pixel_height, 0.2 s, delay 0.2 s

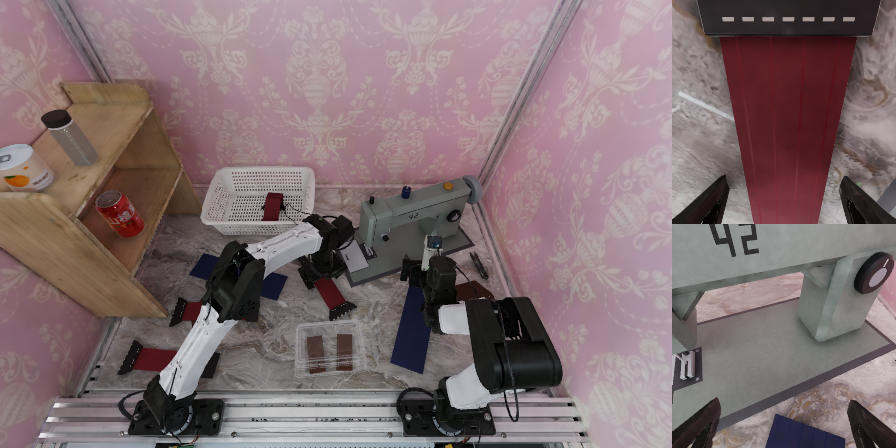R 247 774 503, 4 42 91, 100 0 -5, 95. L -40 853 480, -1 100 -1, 86 1 50, 81. Camera 867, 0 77 63, 100 0 0

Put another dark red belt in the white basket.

R423260093 L324282010499500500501
